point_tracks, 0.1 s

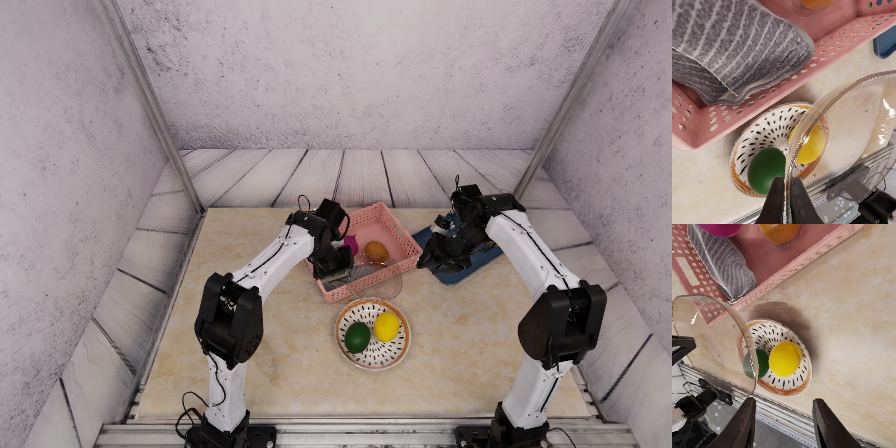R 236 109 847, -47 58 67, 88 37 31, 40. L 29 143 875, 46 58 67, 89 -33 -32, 2. Camera 907, 0 -67 -74
0: (463.4, 241.3, 0.767)
1: (419.4, 263.0, 0.838)
2: (438.3, 270.8, 0.856)
10: (324.9, 254.6, 0.794)
11: (350.9, 277.3, 0.871)
12: (343.2, 279.7, 0.878)

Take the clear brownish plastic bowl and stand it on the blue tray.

0: (463.4, 241.3, 0.767)
1: (419.4, 263.0, 0.837)
2: (438.2, 270.8, 0.856)
10: (339.5, 249.9, 0.815)
11: (363.3, 274.7, 0.888)
12: (356.5, 276.4, 0.895)
